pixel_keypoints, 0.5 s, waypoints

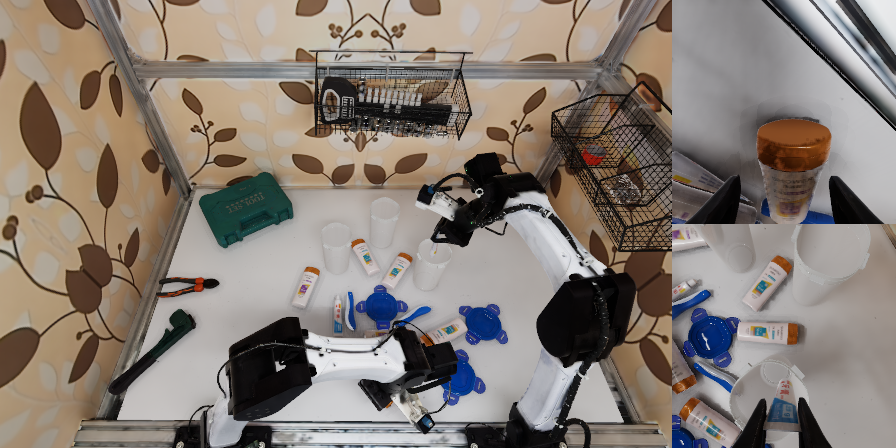R 241 25 873, -41 36 84, 50 -67 54, 23. L 103 351 813, -7 50 86, -78 51 -36, 63. Camera 887, -1 -63 -78

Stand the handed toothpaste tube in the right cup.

R626508543593544543598528537 L554729528530758525555725523
